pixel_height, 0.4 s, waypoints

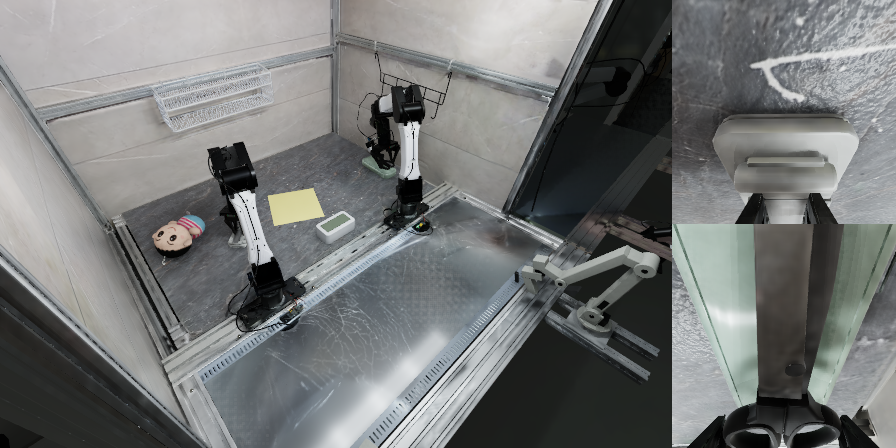R 228 753 1242, 17 97 -20, 79 -1 61, 69. L -350 786 825, -1 96 -27, 100 -1 -9, 23. Camera 807, 0 67 74, 100 0 0

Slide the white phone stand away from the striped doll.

R387167037495500499459 L240232020501499501477
